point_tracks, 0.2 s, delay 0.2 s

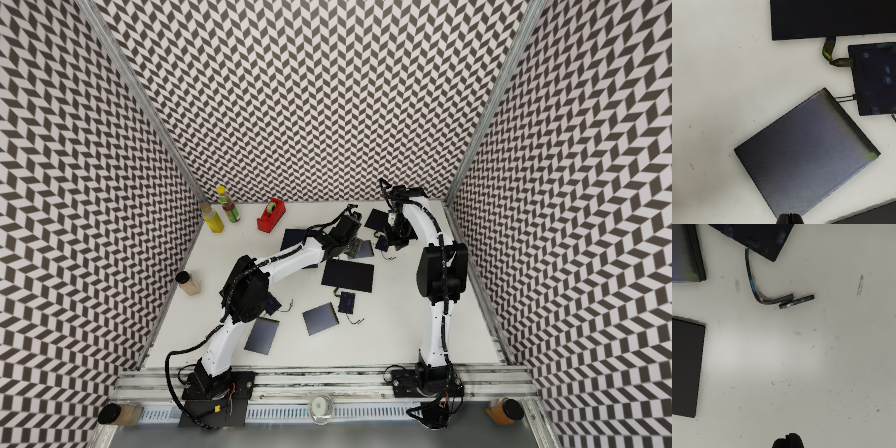R 218 84 908, 3 66 75, 99 -9 4, 0. L 58 68 946, 32 0 95, 88 37 -30, 0. Camera 880, -2 -64 -77
0: (402.6, 225.4, 0.818)
1: (394.1, 247.7, 0.907)
2: (399.6, 247.2, 0.908)
10: (342.0, 244.5, 0.833)
11: (354.1, 243.3, 0.943)
12: (349.3, 241.1, 0.949)

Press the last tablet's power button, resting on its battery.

0: (404.7, 223.0, 0.797)
1: (395.6, 245.3, 0.889)
2: (401.2, 244.8, 0.889)
10: (341.6, 243.4, 0.820)
11: (354.0, 241.5, 0.930)
12: (349.1, 239.4, 0.936)
